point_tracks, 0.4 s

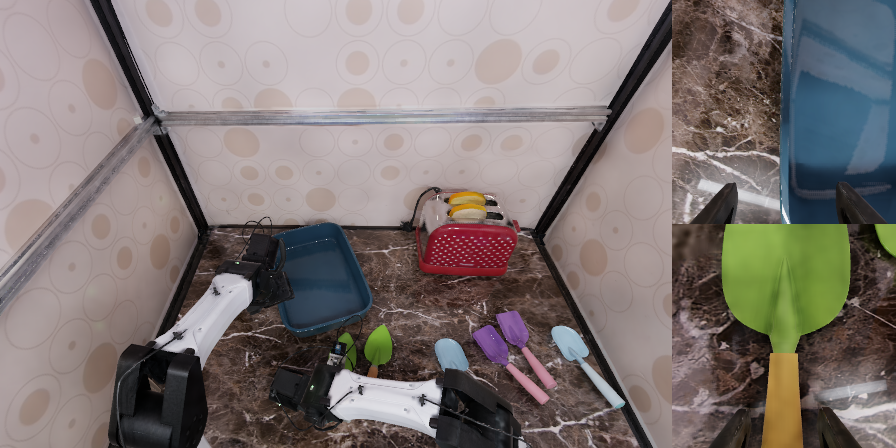R -4 398 770, 12 38 92, 98 13 -18, 41. L -156 183 836, 4 35 94, 93 -36 9, 60. Camera 847, -2 -70 -72
0: (326.9, 401.7, 0.660)
1: (321.4, 392.9, 0.776)
2: (347.2, 398.8, 0.765)
10: (261.9, 288.5, 0.724)
11: (288.7, 290.6, 0.840)
12: (258.8, 302.7, 0.832)

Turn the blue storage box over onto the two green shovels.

0: (326.4, 389.5, 0.624)
1: (318.8, 383.1, 0.739)
2: (346.2, 388.7, 0.730)
10: (261.9, 288.5, 0.724)
11: (288.7, 290.7, 0.840)
12: (258.8, 302.7, 0.832)
